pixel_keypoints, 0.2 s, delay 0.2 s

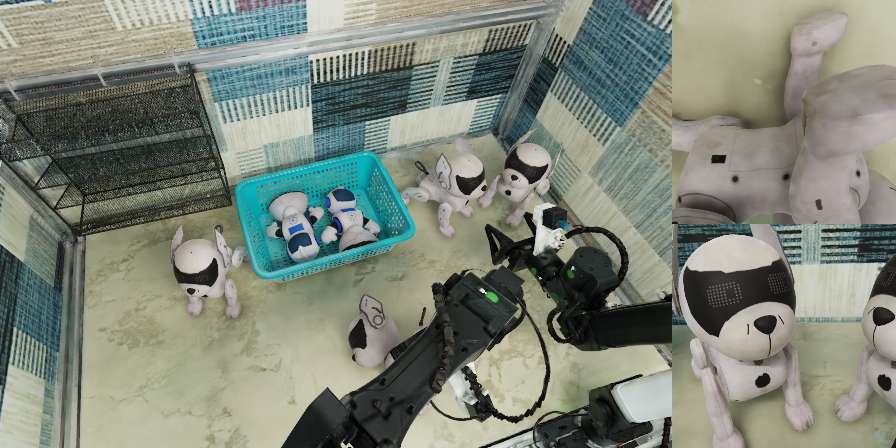R 353 0 837, -35 -71 60, 94 -25 25, 92. L 151 222 699, -12 47 87, -85 40 -34, 91. Camera 823, 1 -57 -82

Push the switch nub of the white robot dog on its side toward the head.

R712569500650511500695490500 L612694539564738540616684533
